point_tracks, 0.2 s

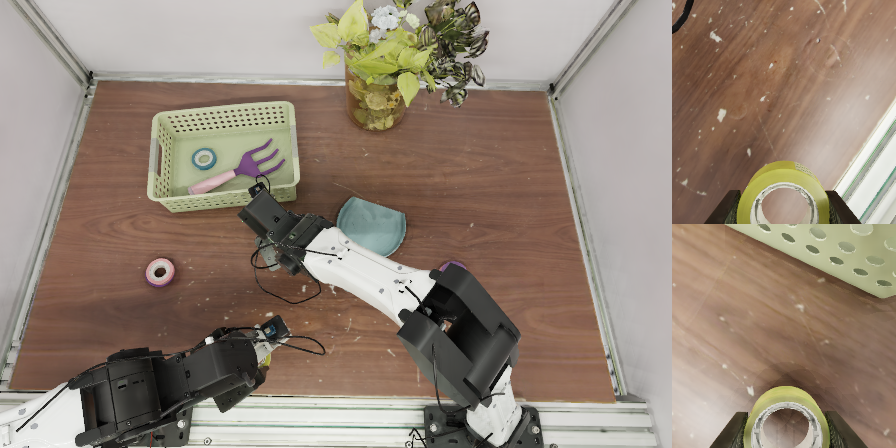R -106 30 788, -23 -2 97, 86 -48 19, 41. L -133 218 642, 34 11 93, 56 77 -30, 48. Camera 777, 1 -38 -93
0: (290.0, 243.4, 0.671)
1: (269.7, 246.7, 0.782)
2: (296.7, 231.7, 0.794)
10: (206.5, 375.9, 0.530)
11: (264.9, 375.6, 0.632)
12: (244.2, 339.5, 0.652)

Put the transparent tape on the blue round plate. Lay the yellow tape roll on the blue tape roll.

0: (297.8, 236.1, 0.641)
1: (283.2, 233.9, 0.755)
2: (292.3, 228.9, 0.759)
10: (185.9, 356.1, 0.526)
11: (242.2, 344.4, 0.635)
12: (234.0, 332.4, 0.642)
